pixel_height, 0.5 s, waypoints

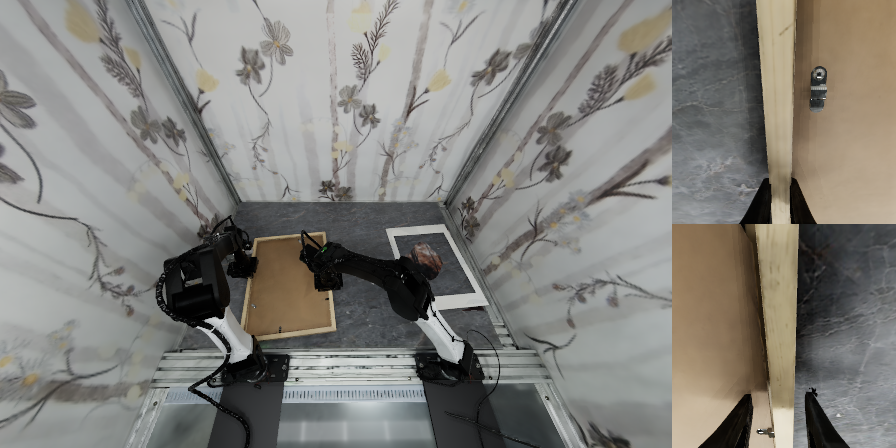R -22 777 309, 1 100 -2, 99 -1 10, 36. L -346 776 359, 0 100 -2, 99 0 12, 14. Camera 802, 1 77 63, 100 -1 0

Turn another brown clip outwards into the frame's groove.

R329287028501500500501 L250276027499501498486
